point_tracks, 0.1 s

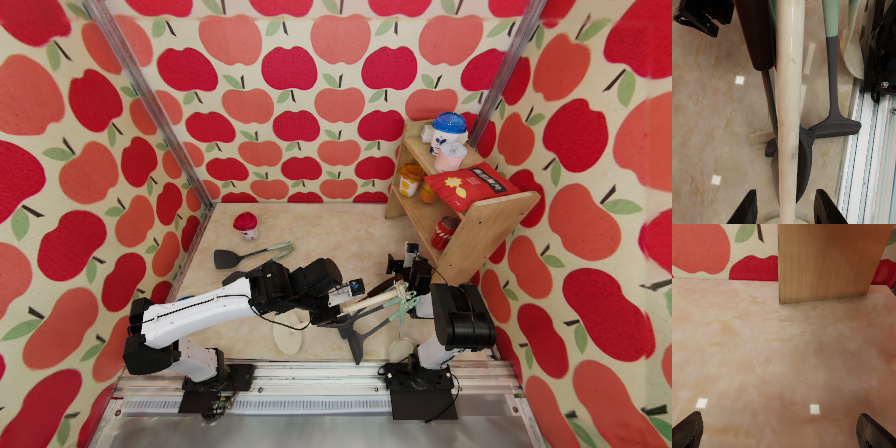R 252 123 945, -4 -52 85, 100 -1 4, 91. L 4 213 661, 50 38 78, 18 83 -53, 35. Camera 903, 0 -64 -77
0: (411.9, 279.1, 0.843)
1: (388.0, 256.8, 0.943)
2: (417.0, 256.3, 0.947)
10: (311.2, 297.4, 0.568)
11: (339.4, 315.1, 0.647)
12: (335.4, 294.3, 0.676)

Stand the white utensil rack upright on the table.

0: (411.9, 279.0, 0.843)
1: (388.0, 256.7, 0.943)
2: (417.0, 256.2, 0.947)
10: (311.3, 297.8, 0.567)
11: (340.8, 315.4, 0.644)
12: (336.7, 294.1, 0.674)
